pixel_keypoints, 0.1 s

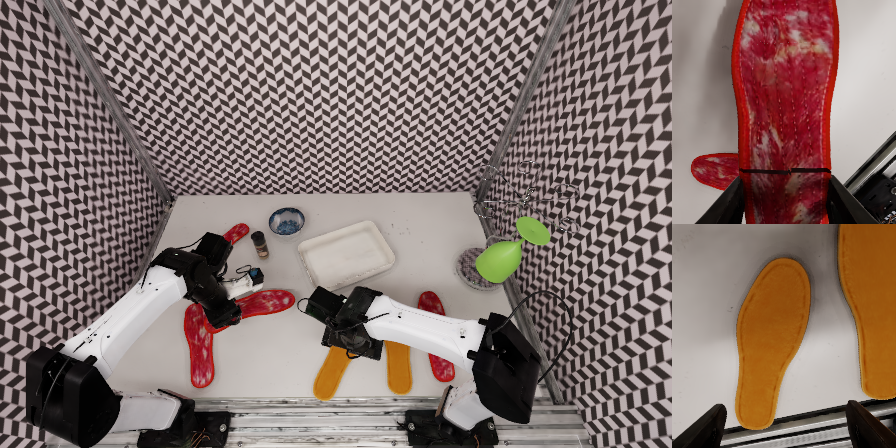R 40 287 798, 2 51 86, 97 21 -15, 85. L -259 216 814, 13 57 81, 55 64 -54, 57. Camera 896, -2 -63 -78

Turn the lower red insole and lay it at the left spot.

R497664485483665499524698474 L374599495402641506392613492
